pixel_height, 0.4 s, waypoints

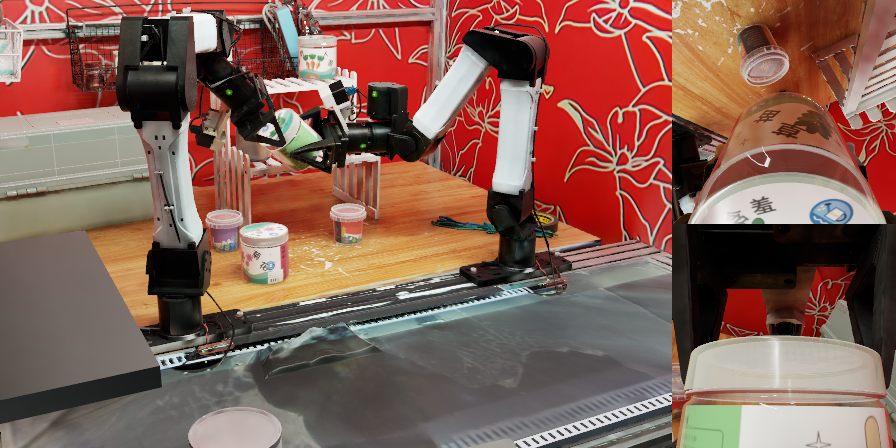R -79 333 1430, -96 -2 -27, -24 -36 90, 81. L -110 305 1410, 58 69 42, -23 -36 90, 83. Camera 550, 0 33 95, 100 0 0

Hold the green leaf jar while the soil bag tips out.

R293139219500500501489 L275128244532539524487
